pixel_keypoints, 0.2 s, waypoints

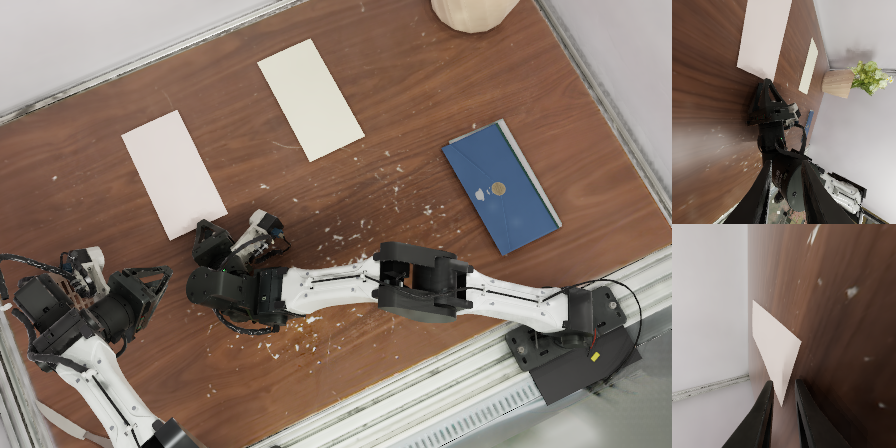R -222 12 1437, -42 -63 66, 35 55 75, 23. L -264 85 1262, 52 -44 73, 37 -66 -66, 32. Camera 1398, 0 -29 -96

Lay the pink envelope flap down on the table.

R400594474369510472382532476 L270645500331566499323600501
